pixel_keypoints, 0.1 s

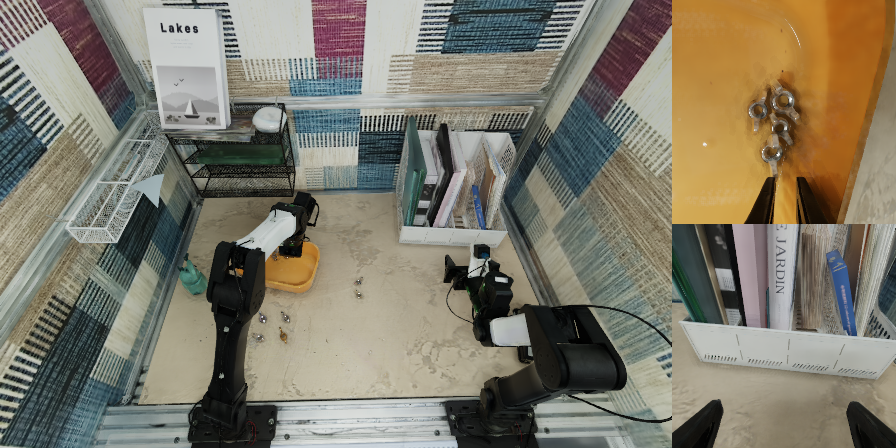R 369 99 912, 0 -62 78, 100 -4 -3, 89. L -149 78 1018, -22 39 89, 6 -91 41, 17. Camera 891, -1 -62 -78

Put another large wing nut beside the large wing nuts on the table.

R642601500 L459524515455532515453553510
